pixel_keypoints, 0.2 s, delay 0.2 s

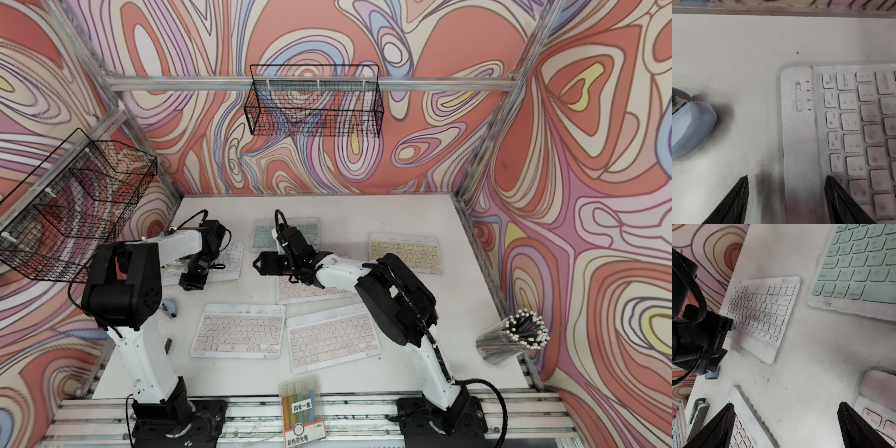R -210 122 824, -76 11 64, 65 12 75, 76. L -461 176 855, -60 53 60, -6 -77 63, 56. Camera 797, 0 -63 -78

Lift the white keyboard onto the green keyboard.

R457563509419565513443565503 L365556502354560499348598496
